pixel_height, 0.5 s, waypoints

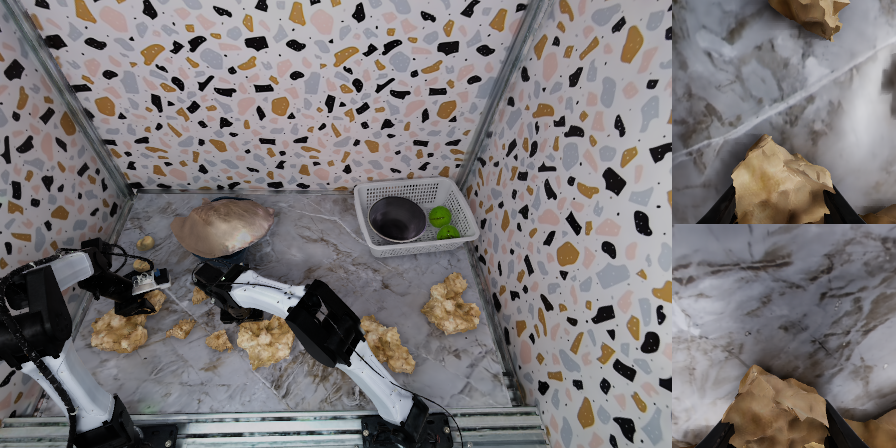R -205 906 414, -3 98 21, 99 0 10, 51. L -473 911 449, 36 92 14, 35 0 -94, 50. Camera 930, 3 78 63, 100 -4 0

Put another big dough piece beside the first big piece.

R248316018500500499530 L151302019500500500458
